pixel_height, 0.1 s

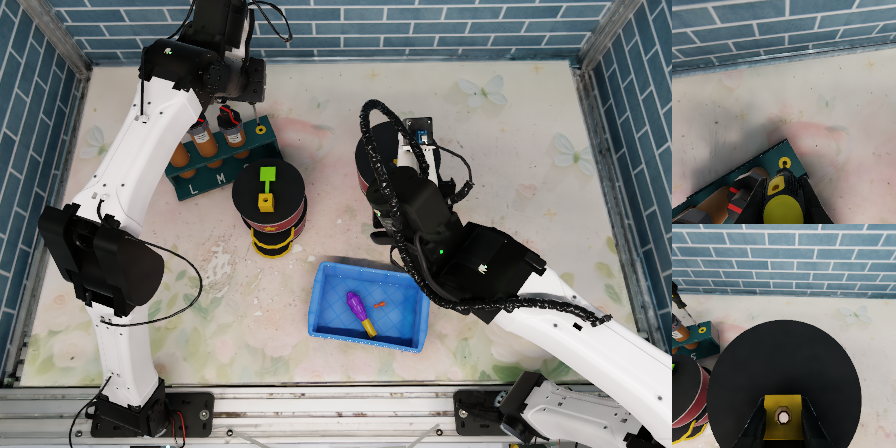R 87 570 310, -6 50 86, 100 0 7, 22. L -160 639 522, 8 81 59, 99 -1 -12, 25. Camera 845, -1 93 37, 100 1 0

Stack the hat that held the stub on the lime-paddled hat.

R402170275500500500489 L248083199499500500489
